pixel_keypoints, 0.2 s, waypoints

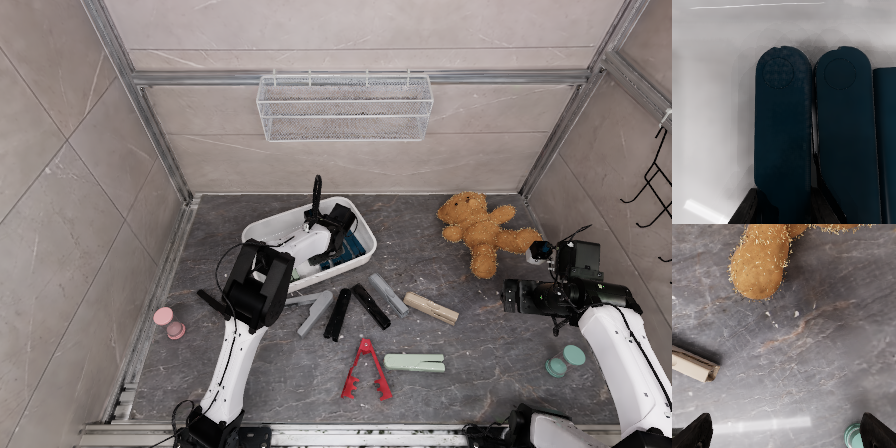R 421 164 786, 4 19 98, 100 6 -6, 91. L -50 86 1038, -20 24 95, 91 -32 27, 28. Camera 879, -1 -64 -77

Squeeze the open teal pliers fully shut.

R718611500661607501715612500 L491533497490541495480547499
